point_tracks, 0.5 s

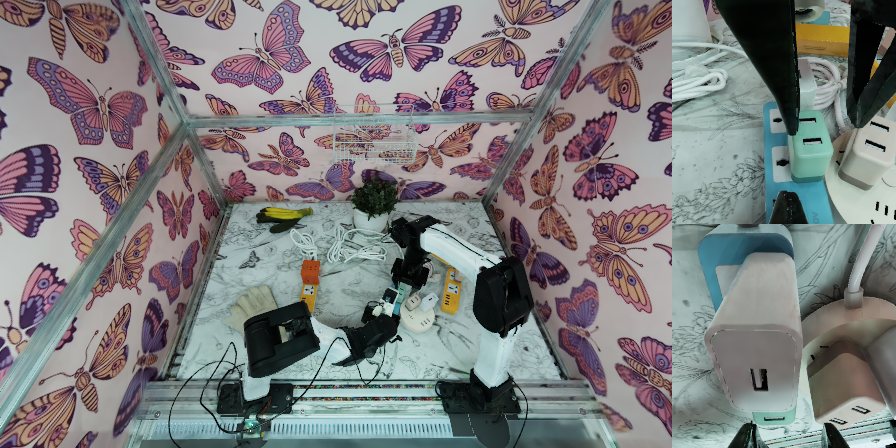R 213 205 866, -7 81 59, 91 29 -30, 39. L 165 249 864, 48 -37 79, 86 39 -34, 0. Camera 898, -1 -64 -77
0: (413.1, 261.9, 0.796)
1: (395.1, 286.5, 0.875)
2: (413.7, 293.4, 0.858)
10: (374.8, 330.4, 0.769)
11: (392.2, 305.8, 0.860)
12: (386.2, 302.6, 0.867)

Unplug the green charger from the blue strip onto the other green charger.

0: (413.1, 259.5, 0.794)
1: (394.2, 282.8, 0.877)
2: (412.4, 289.9, 0.861)
10: (374.8, 330.3, 0.769)
11: (392.2, 305.7, 0.860)
12: (386.3, 302.6, 0.867)
